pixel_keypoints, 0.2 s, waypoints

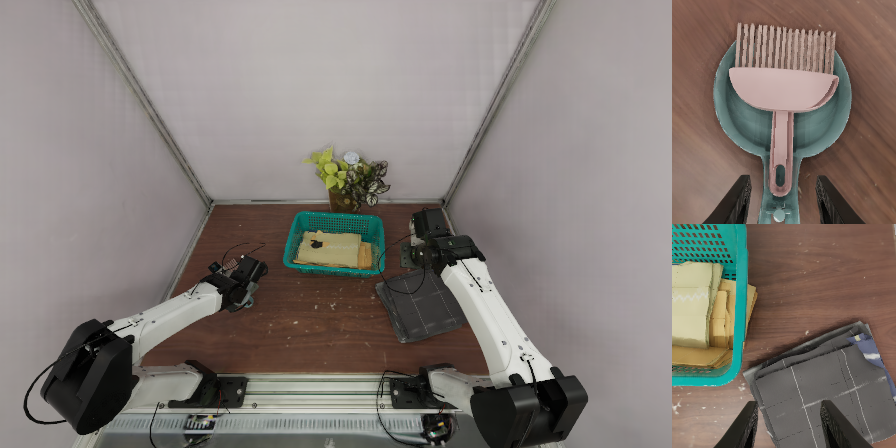R 227 99 684, 5 19 98, 100 5 -6, 45. L -330 224 776, -38 20 90, 65 -64 42, 45. Camera 798, -1 -65 -76

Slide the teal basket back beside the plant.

R588546500562549500588550500 L401599401409577418387599410
